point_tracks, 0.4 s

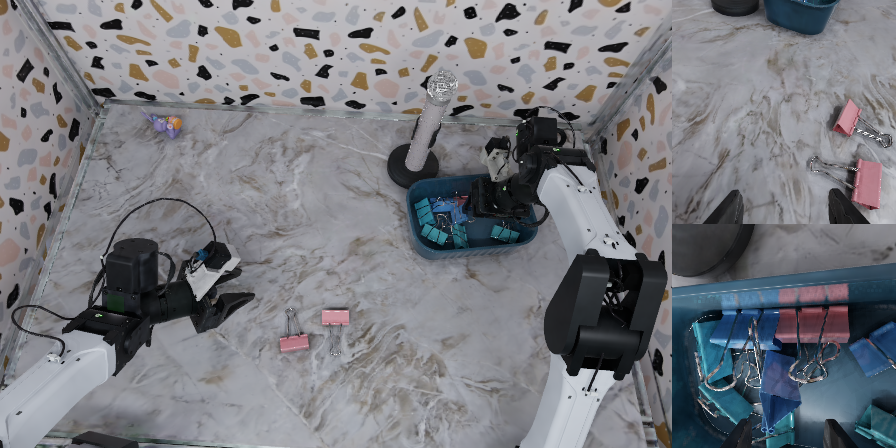R 273 -28 925, -28 22 93, 96 9 27, 39. L -159 103 796, 76 -11 64, 51 72 -47, 50. Camera 873, 2 -46 -89
0: (516.2, 191.9, 0.812)
1: (463.5, 207.9, 0.917)
2: (490.4, 210.9, 0.932)
10: (170.1, 301.5, 0.718)
11: (249.7, 302.4, 0.779)
12: (232.1, 269.6, 0.812)

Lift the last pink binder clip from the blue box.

0: (507.5, 193.6, 0.831)
1: (456.3, 209.3, 0.935)
2: (483.4, 212.0, 0.951)
10: (170.1, 301.5, 0.718)
11: (249.8, 302.6, 0.778)
12: (232.4, 269.8, 0.812)
